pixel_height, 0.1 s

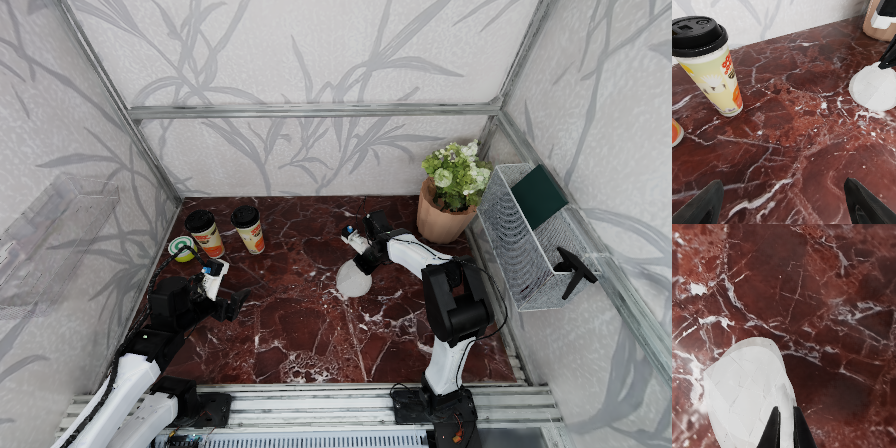R 72 819 513, -31 90 31, 68 -2 73, 9. L -279 723 381, 42 48 77, 88 0 -48, 86. Camera 894, -1 77 63, 100 1 0

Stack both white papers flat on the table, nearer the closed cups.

R357257072497504499491 L233286171500500500501
